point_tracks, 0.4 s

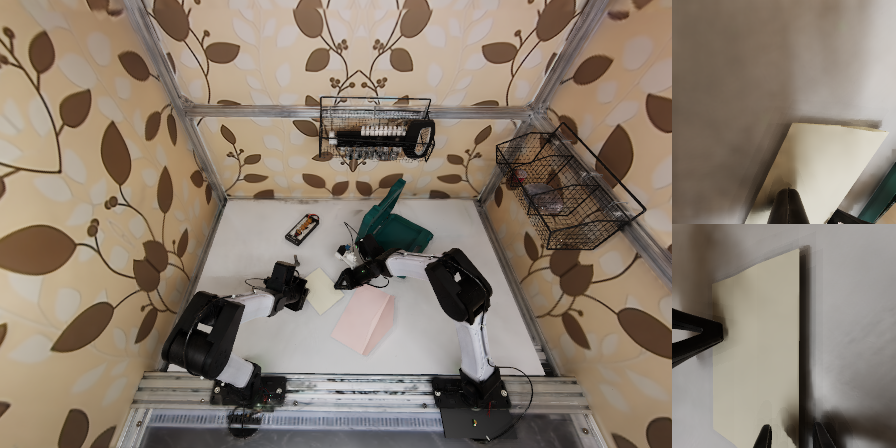R 12 212 954, -71 49 50, 58 2 81, 23. L -101 227 947, 39 14 91, 28 -96 3, 0. Camera 893, 0 -63 -77
0: (366.3, 271.5, 0.894)
1: (335.9, 286.6, 0.937)
2: (343.1, 284.5, 0.972)
10: (287.1, 293.7, 0.838)
11: (307.4, 287.8, 0.948)
12: (305.7, 293.5, 0.947)

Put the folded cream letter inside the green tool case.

0: (361.3, 275.0, 0.879)
1: (330.8, 290.5, 0.922)
2: (338.6, 288.3, 0.958)
10: (286.8, 294.4, 0.839)
11: (306.8, 289.3, 0.948)
12: (305.1, 295.0, 0.947)
